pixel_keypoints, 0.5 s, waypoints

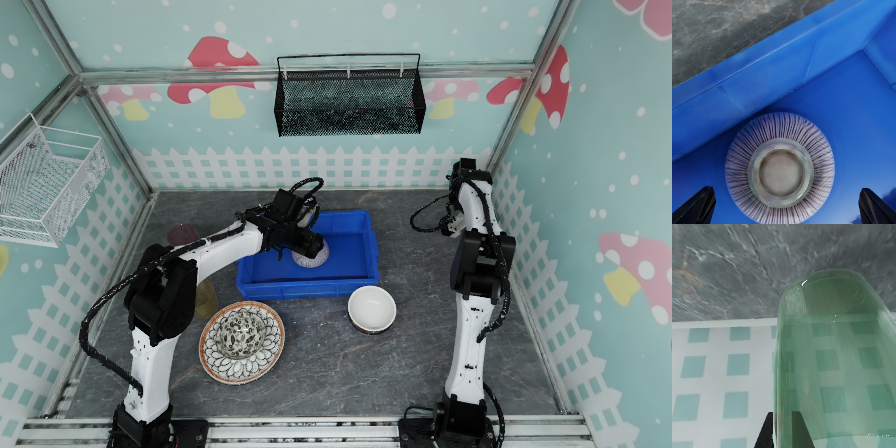R 440 6 1005, 69 43 59, -2 -80 60, 10. L -83 43 989, 33 13 94, 86 37 -35, 88. Camera 884, 0 -64 -77

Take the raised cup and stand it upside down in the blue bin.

R612479328607526376606516371 L417537413473530377442535422
